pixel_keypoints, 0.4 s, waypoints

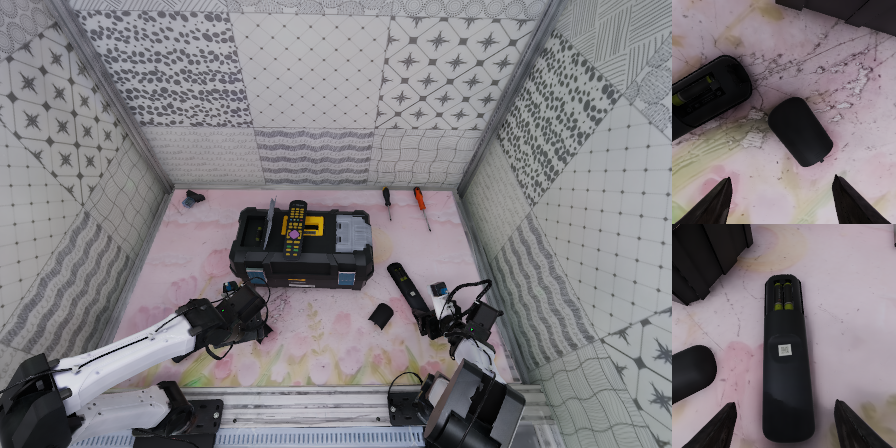R 261 243 887, -33 -21 92, 92 -28 27, 69. L -241 275 802, -2 33 94, 97 -20 9, 69. Camera 896, 2 -60 -80

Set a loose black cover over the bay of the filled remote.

R618656501576631498603612500 L409638533429630538398663507
